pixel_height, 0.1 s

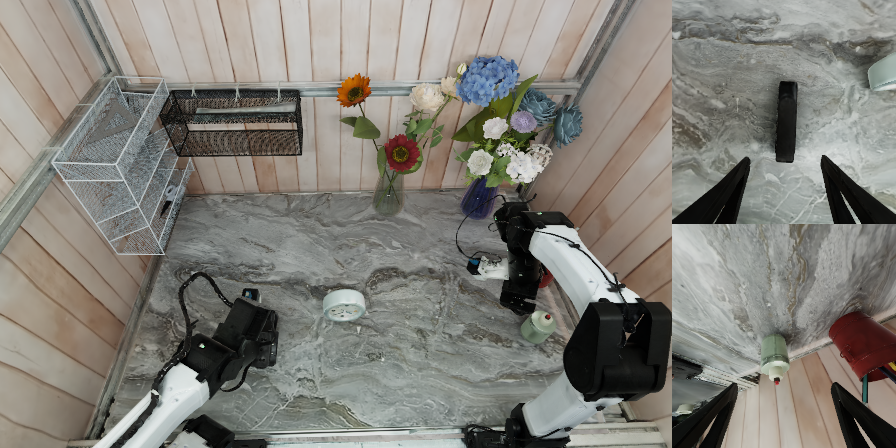R 419 745 414, 35 94 -2, 44 -15 88, 94. L -184 783 315, 2 87 49, 100 1 -5, 73. Camera 883, -1 77 64, 100 1 0

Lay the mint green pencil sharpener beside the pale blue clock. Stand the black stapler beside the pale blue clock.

R529300136485493493501 L255343106499503499499
